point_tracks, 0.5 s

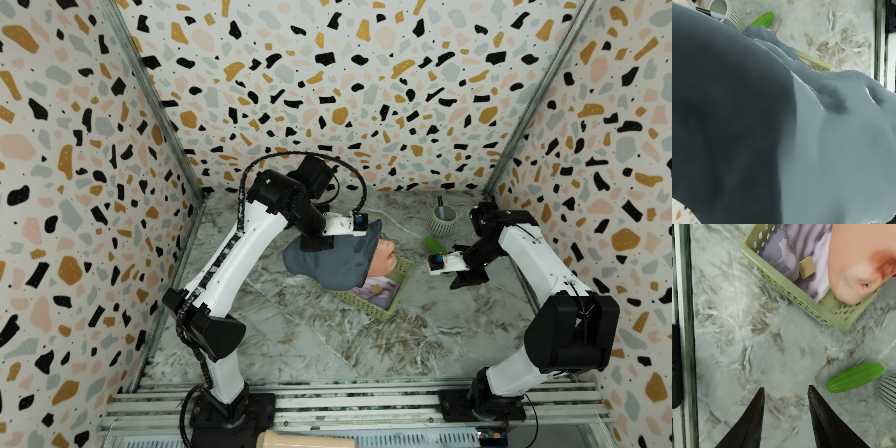R 310 148 818, -31 61 73, -11 -79 61, 44. L -12 41 714, 38 41 83, -1 90 -44, 4. Camera 875, 0 -64 -77
0: (480.0, 255.0, 0.730)
1: (454.9, 289.6, 0.798)
2: (446.8, 268.5, 0.837)
10: (307.6, 219.9, 0.615)
11: (330.9, 246.1, 0.709)
12: (331.1, 236.7, 0.720)

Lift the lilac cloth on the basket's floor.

0: (488.5, 257.7, 0.713)
1: (454.0, 287.7, 0.786)
2: (451.9, 266.0, 0.824)
10: (339.6, 222.7, 0.641)
11: (357.7, 251.1, 0.730)
12: (358.0, 243.7, 0.740)
